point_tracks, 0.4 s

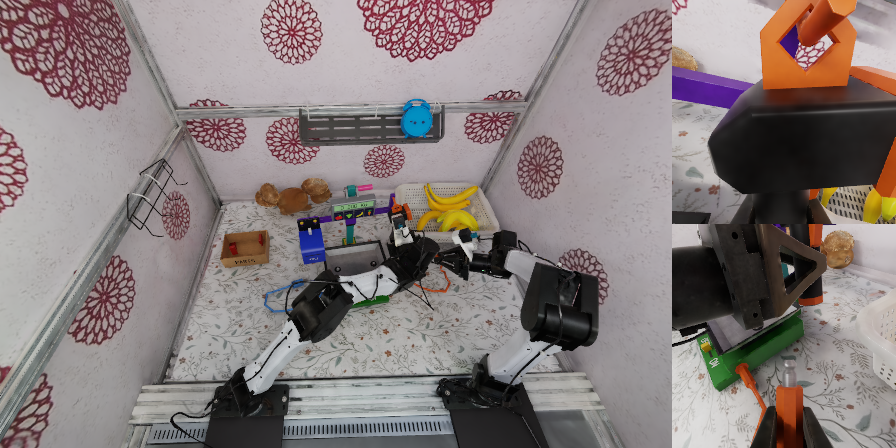R 326 107 875, -87 -7 50, 45 -57 69, 15. L 205 18 906, -6 -64 76, 95 -27 -16, 28. Camera 881, -2 -64 -77
0: (482.4, 263.5, 0.815)
1: (438.5, 261.7, 0.863)
2: (440.6, 254.4, 0.887)
10: (408.3, 256.5, 0.815)
11: (406.0, 227.6, 0.902)
12: (391.6, 231.5, 0.910)

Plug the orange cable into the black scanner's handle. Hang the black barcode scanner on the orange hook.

0: (477.3, 257.3, 0.812)
1: (433.9, 254.6, 0.864)
2: (435.2, 250.5, 0.878)
10: (411.7, 255.3, 0.785)
11: (406.0, 230.6, 0.884)
12: (400.0, 232.9, 0.889)
